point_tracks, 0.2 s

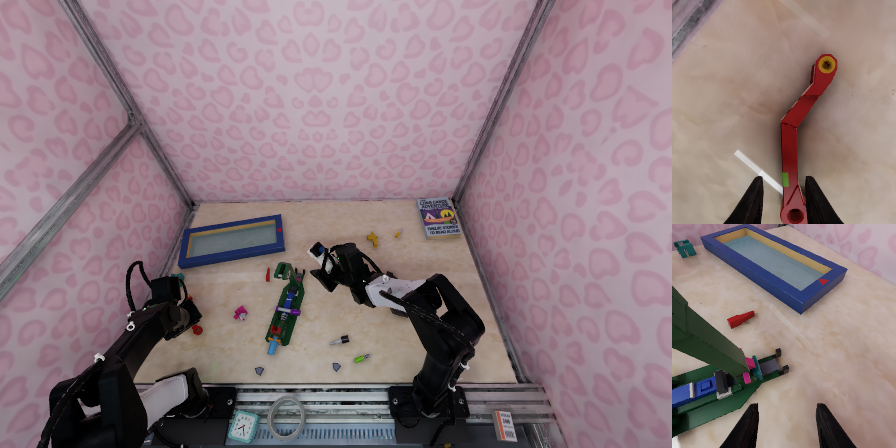R -59 141 900, -68 -5 73, 57 -66 48, 41. L -459 297 862, -24 36 90, 75 -52 41, 31. Camera 884, -2 -64 -77
0: (343.9, 275.0, 0.812)
1: (311.8, 275.2, 0.885)
2: (323.4, 261.0, 0.915)
10: (175.5, 318.6, 0.754)
11: (194.3, 315.4, 0.873)
12: (178.2, 326.4, 0.852)

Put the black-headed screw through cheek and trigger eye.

0: (343.9, 275.0, 0.812)
1: (311.7, 275.3, 0.885)
2: (323.4, 260.9, 0.915)
10: (174.2, 316.4, 0.752)
11: (192.1, 311.0, 0.872)
12: (176.1, 322.3, 0.852)
